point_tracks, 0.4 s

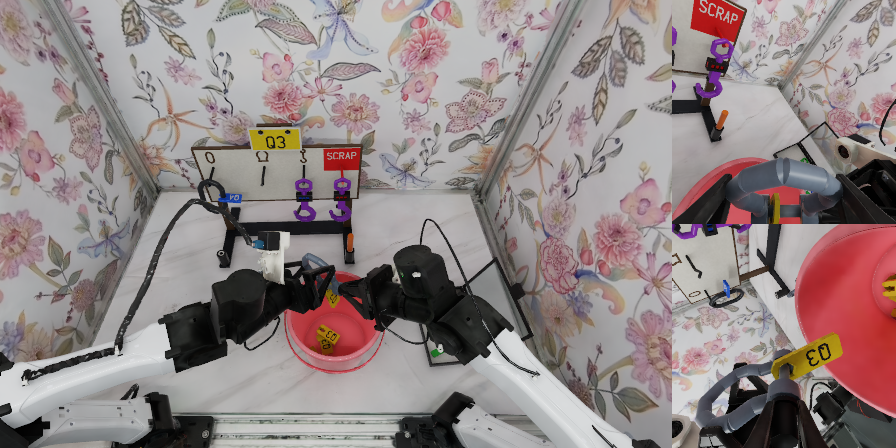R 25 127 666, -72 -2 69, 22 94 26, 17. L -40 85 665, 65 -41 64, 71 3 -70, 75. Camera 880, 1 -64 -77
0: (402.3, 301.4, 0.583)
1: (346.8, 281.8, 0.661)
2: (350.9, 298.9, 0.671)
10: (266.2, 303.8, 0.589)
11: (332.6, 271.9, 0.632)
12: (299.4, 265.8, 0.699)

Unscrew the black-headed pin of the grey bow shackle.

0: (402.7, 302.2, 0.581)
1: (343.5, 289.2, 0.653)
2: (354.9, 292.2, 0.676)
10: (266.2, 304.1, 0.589)
11: (324.8, 270.8, 0.647)
12: (306.2, 267.4, 0.684)
